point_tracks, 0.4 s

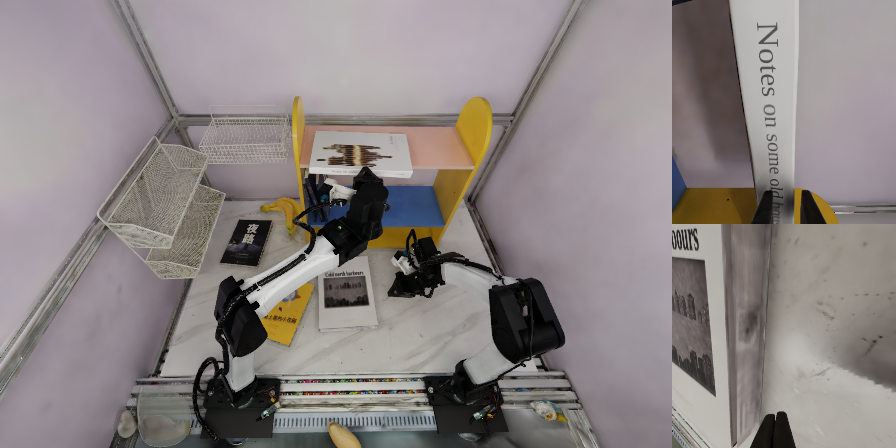R 180 223 893, -58 49 65, 81 23 54, 0. L 74 -128 707, 1 -77 64, 3 -64 -77, 11. Camera 893, 0 -63 -78
0: (420.4, 279.5, 0.815)
1: (389.4, 292.6, 0.888)
2: (393.7, 293.2, 0.899)
10: (367.8, 208.2, 0.630)
11: (365.4, 169.0, 0.695)
12: (364.1, 178.5, 0.719)

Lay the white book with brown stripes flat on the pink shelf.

0: (412.9, 274.8, 0.819)
1: (382.7, 287.0, 0.895)
2: (387.2, 287.7, 0.905)
10: (367.2, 196.6, 0.661)
11: (365.2, 160.6, 0.727)
12: (364.0, 169.8, 0.750)
